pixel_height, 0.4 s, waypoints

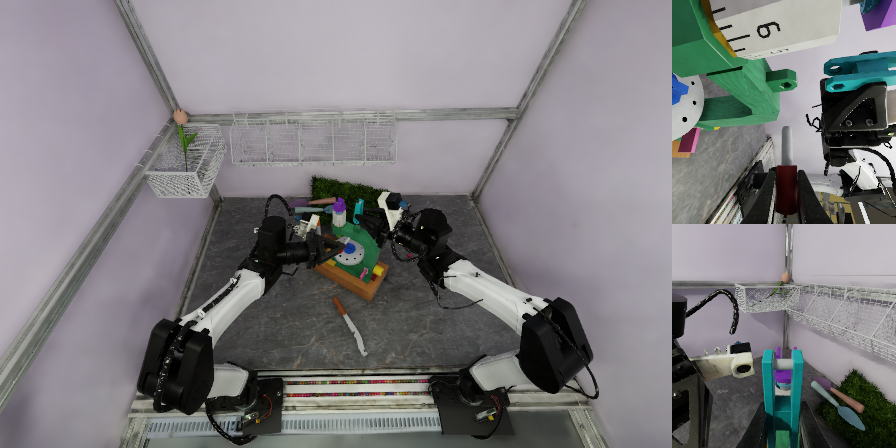R 67 553 479, -85 -4 52, 52 -1 85, 21. L 5 619 417, 96 17 23, 21 -97 -14, 13. Camera 888, 0 78 63, 100 0 0

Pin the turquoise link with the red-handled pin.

R361218319497501498493 L339248269500500500494
